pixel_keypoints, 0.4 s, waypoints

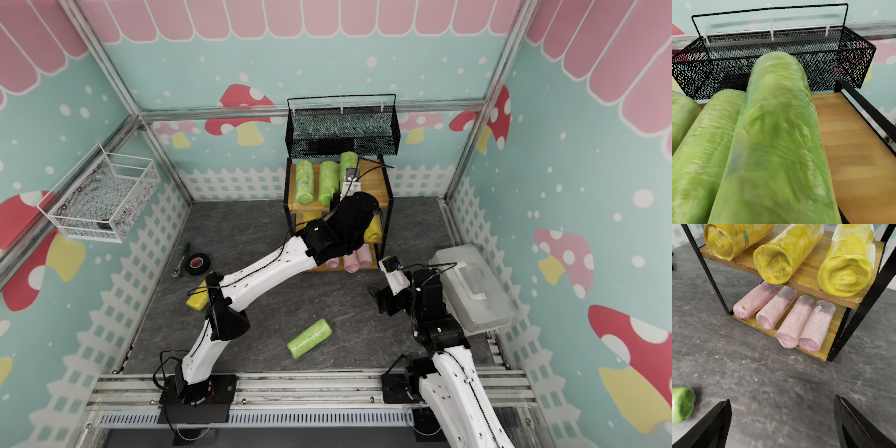R 130 167 783, -46 -22 86, 84 -42 34, 76. L 37 -82 751, 2 -63 78, 100 3 0, 40. Camera 893, -2 -64 -77

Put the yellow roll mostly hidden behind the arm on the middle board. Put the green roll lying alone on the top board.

R570616518523616485544578510 L514502459529459462500458466
